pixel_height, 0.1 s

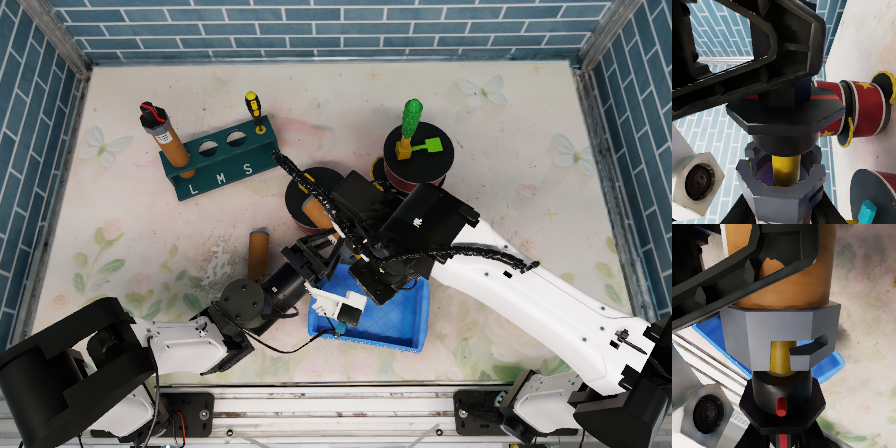R 61 668 182, -8 100 5, 75 2 66, 20. L 2 668 247, 73 -6 68, 5 100 3, 37. Camera 845, -1 93 37, 100 1 0

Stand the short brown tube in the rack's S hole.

R378274178500500500488 L341236177500500500489
